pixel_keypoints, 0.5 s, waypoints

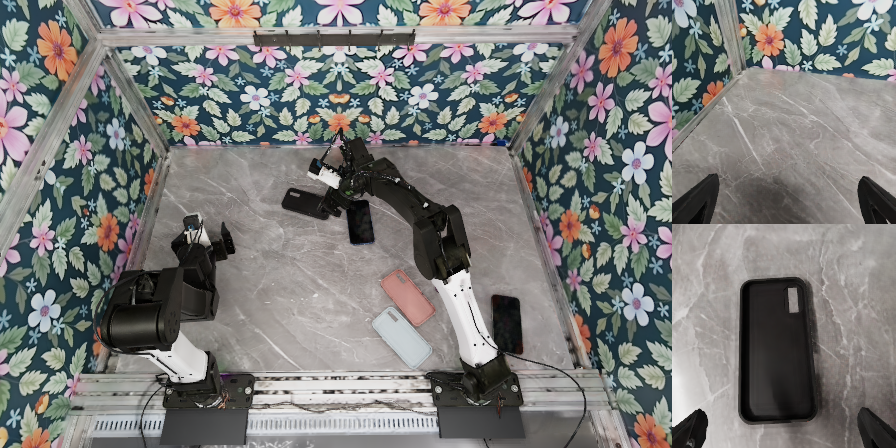R -23 -79 1095, -58 21 79, 37 -80 48, 95. L -343 16 1001, -21 -68 70, 98 -18 12, 95. Camera 970, -1 -51 -86

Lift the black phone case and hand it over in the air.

R514455539482496534496451534 L370554479399500481357511498
